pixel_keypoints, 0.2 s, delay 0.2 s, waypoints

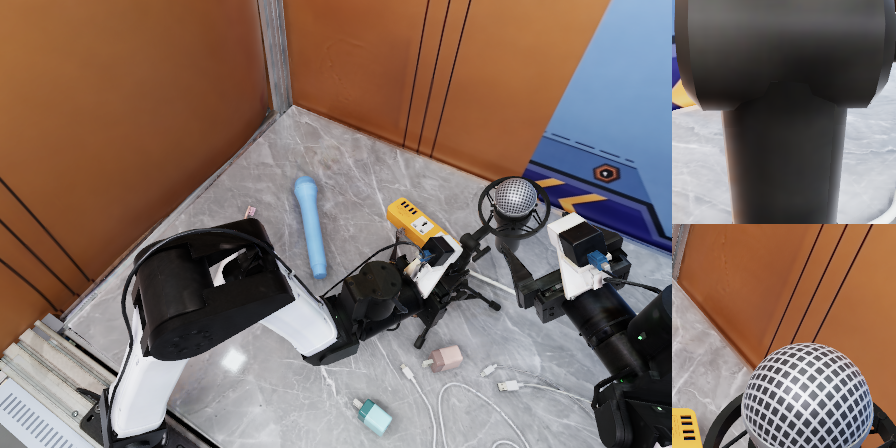R 256 18 543, -29 -72 64, 88 -46 -12, 81. L 191 74 680, 86 -34 38, 50 69 -53, 19. Camera 709, 0 -59 -80

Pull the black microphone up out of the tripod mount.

R727562601643483589709437588 L553627520615592537608579521
